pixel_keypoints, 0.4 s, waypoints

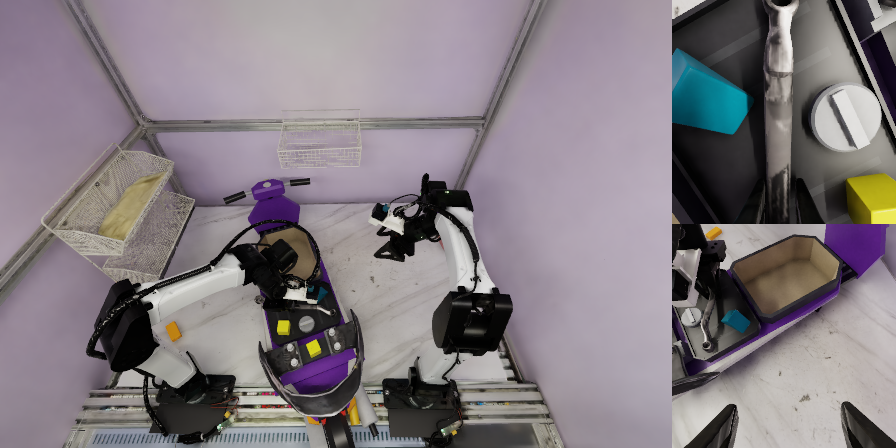R 120 54 748, -70 35 62, 21 -74 65, 71. L -126 236 792, 33 66 67, -16 74 -65, 16. Camera 869, -1 -65 -76

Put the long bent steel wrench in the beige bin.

R583507500542548504545513497 L430563445454596469454586456
